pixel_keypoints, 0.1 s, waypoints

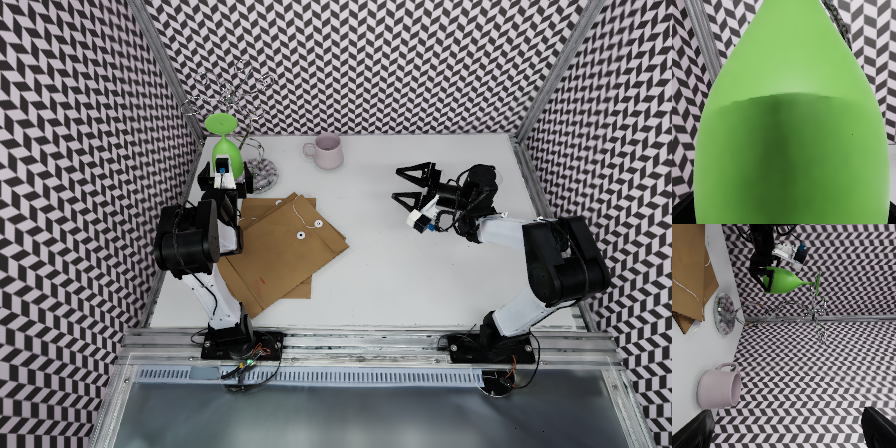R 156 -96 847, -95 -24 19, -2 -54 -84, 91. L -304 -161 958, -13 -88 46, 98 -4 21, 94. Camera 895, -2 -53 -85

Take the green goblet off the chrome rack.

R613458495560463499566418491 L391468499413414500371414500
